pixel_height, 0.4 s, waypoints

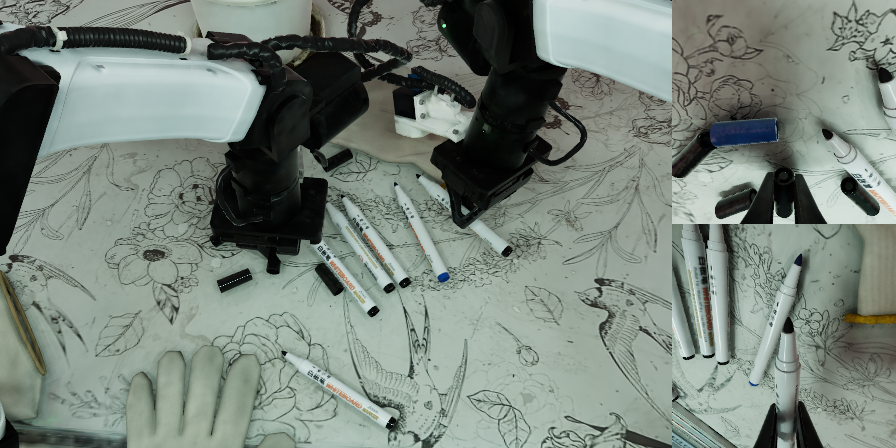R 129 645 393, -15 97 -17, 73 23 65, 12. L -62 683 371, -1 100 -2, 100 0 -10, 13. Camera 703, 0 86 51, 100 0 0

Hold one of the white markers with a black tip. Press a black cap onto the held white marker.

R449237081479494527488 L285222064511479472487
